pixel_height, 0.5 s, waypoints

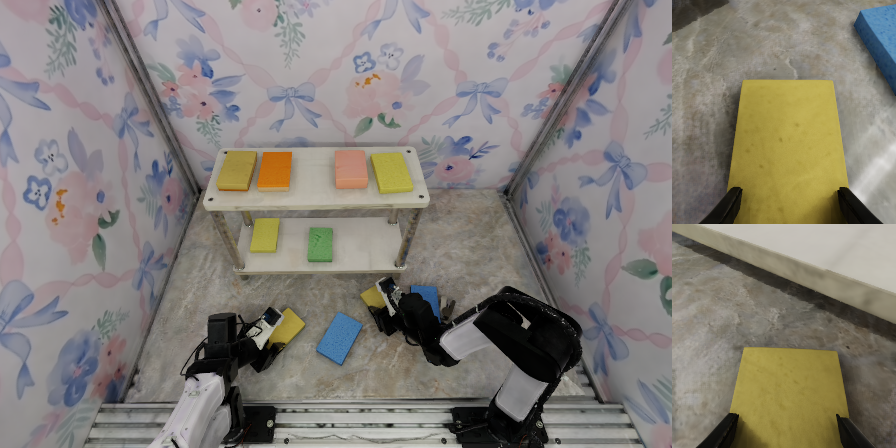R 128 859 407, -48 54 69, 82 0 57, 56. L -159 858 307, 49 69 54, 74 1 -68, 56. Camera 872, 0 78 63, 100 0 0

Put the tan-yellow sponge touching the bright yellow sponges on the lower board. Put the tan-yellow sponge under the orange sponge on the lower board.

R387305039493517492487 L270335055492494502487
